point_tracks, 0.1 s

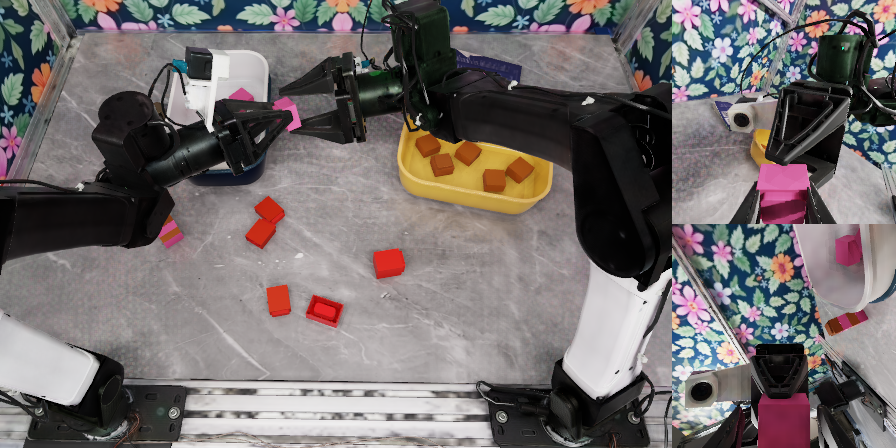R -55 -153 647, -98 14 15, 21 75 62, 51. L -76 -144 641, 88 -42 23, 44 51 -74, 31. Camera 701, -1 -48 -88
0: (384.2, 92.6, 0.629)
1: (287.7, 84.3, 0.625)
2: (301.6, 132.4, 0.669)
10: (192.3, 149.8, 0.613)
11: (285.1, 121.6, 0.622)
12: (271.7, 108.4, 0.660)

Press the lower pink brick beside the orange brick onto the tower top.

0: (408.0, 98.0, 0.627)
1: (311.3, 98.3, 0.629)
2: (328.2, 143.5, 0.675)
10: (174.7, 164.3, 0.610)
11: (263.0, 135.4, 0.649)
12: (257.0, 132.2, 0.665)
